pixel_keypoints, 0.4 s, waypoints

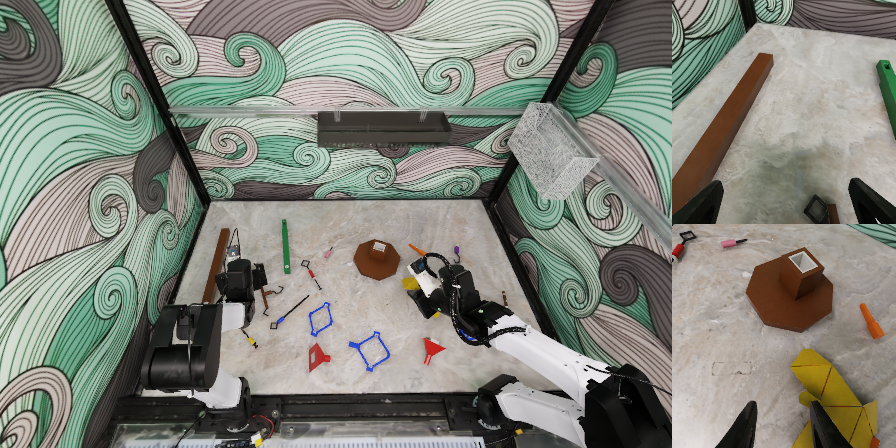R 226 185 861, -36 -6 93, 82 -50 29, 39. L -293 145 942, -31 -28 91, 94 -23 25, 93. Camera 876, 1 -65 -76

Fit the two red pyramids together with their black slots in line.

R593622453556625449566604455 L407597500
